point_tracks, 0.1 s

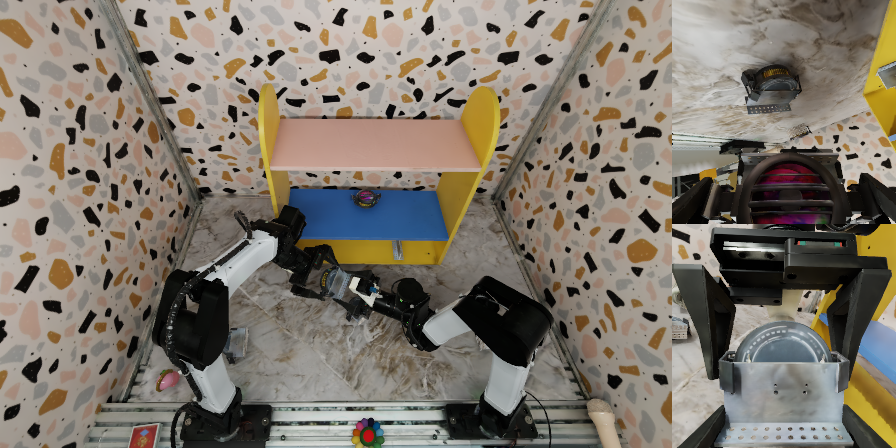R 19 165 831, -90 -29 33, 40 -85 34, 75. L -21 148 828, 67 53 52, 39 -85 37, 94. Camera 880, 1 -64 -77
0: (386.5, 303.6, 0.792)
1: (336.0, 303.7, 0.815)
2: (350.0, 270.5, 0.847)
10: (293.9, 258.8, 0.766)
11: (336.4, 261.2, 0.849)
12: (318.9, 301.0, 0.807)

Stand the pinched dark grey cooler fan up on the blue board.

0: (386.5, 303.6, 0.792)
1: (336.5, 302.5, 0.817)
2: (349.5, 271.5, 0.846)
10: (293.9, 258.2, 0.766)
11: (336.4, 260.2, 0.849)
12: (319.0, 300.3, 0.808)
